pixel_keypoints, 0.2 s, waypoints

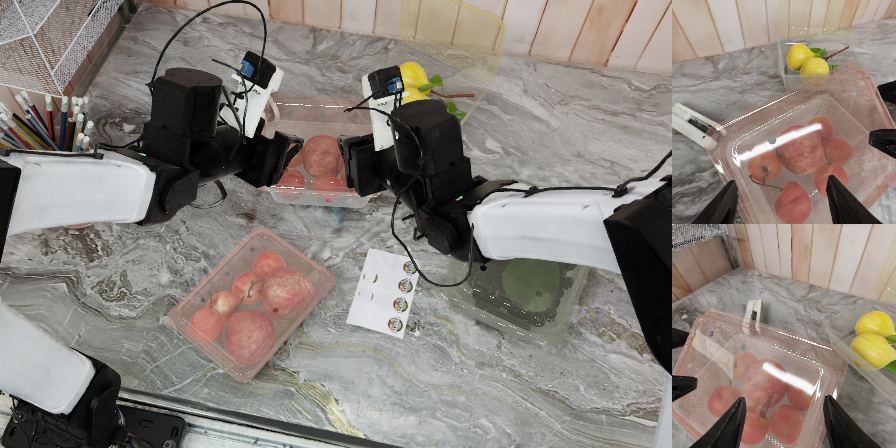R 38 -115 782, -39 -47 79, 92 -29 28, 59. L -79 -119 787, 52 -30 80, 81 47 -36, 63. Camera 720, 1 -54 -84

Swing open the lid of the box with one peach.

R570428481497382478549359480 L380387489466374487421336485
